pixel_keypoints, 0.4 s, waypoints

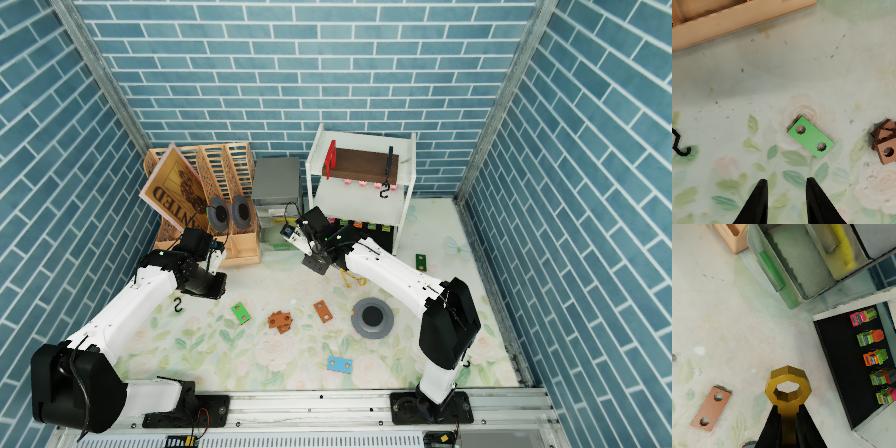R -56 82 845, -26 14 96, 48 -84 25, 11. L -328 183 840, 4 42 91, 99 11 -10, 28. Camera 894, 1 -64 -77

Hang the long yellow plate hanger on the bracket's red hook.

R490521422479500434487494424 L362582500392600500373597501
